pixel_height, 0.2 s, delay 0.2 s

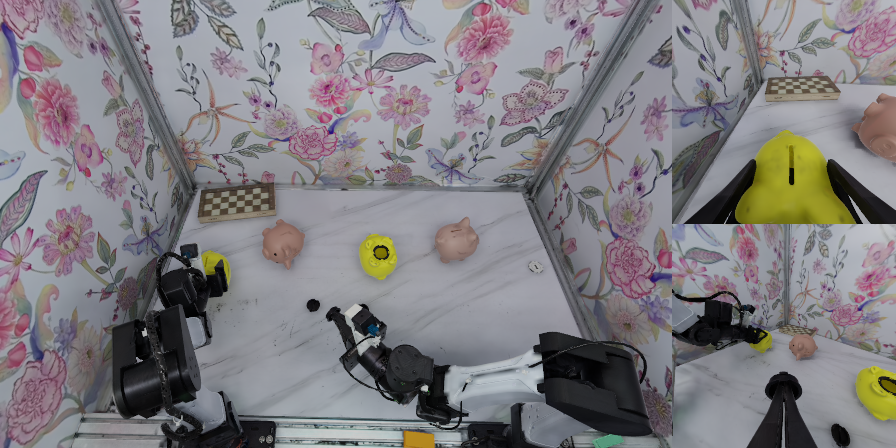R -9 686 323, -67 1 74, 74 -1 67, 1. L -344 787 515, -10 34 94, 99 0 11, 73. Camera 884, -1 77 64, 100 1 0

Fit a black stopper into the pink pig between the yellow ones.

R336318198500500500499 L207267094498501500521
